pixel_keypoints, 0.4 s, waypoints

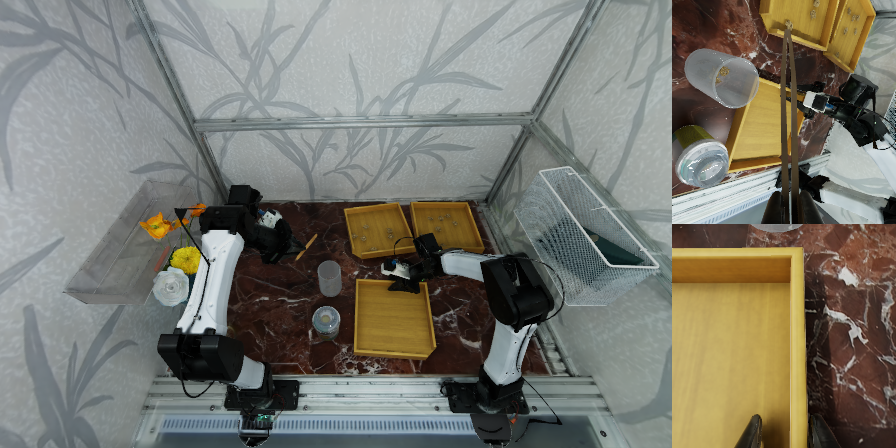R 190 207 948, -66 45 60, 7 -76 65, 30. L -95 65 722, 68 27 68, 64 -68 -36, 8. Camera 888, -3 -64 -76

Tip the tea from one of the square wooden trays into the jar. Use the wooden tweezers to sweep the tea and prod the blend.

R587560467556590465555566472 L425520500466533502462540498
